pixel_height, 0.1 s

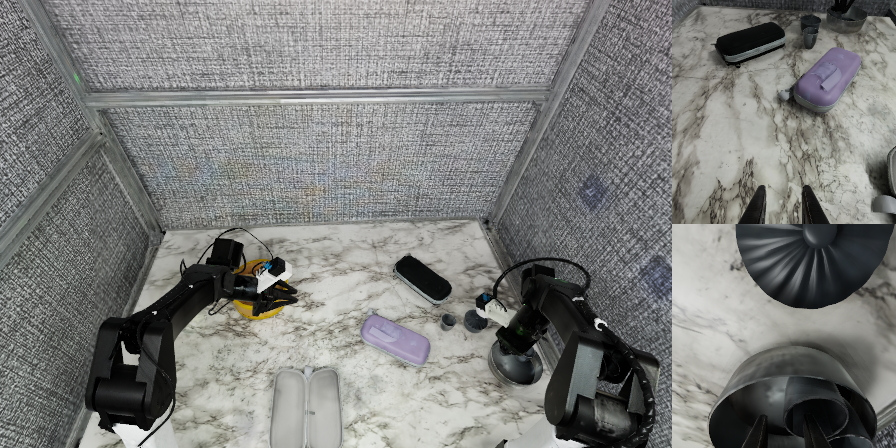R 426 800 353, 0 100 0, 81 0 58, 22. L -104 721 447, 89 45 12, 14 -2 -99, 21. Camera 864, 0 72 69, 100 -1 0

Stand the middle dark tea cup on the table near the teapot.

R506349052499500500501 L292296142500500500501
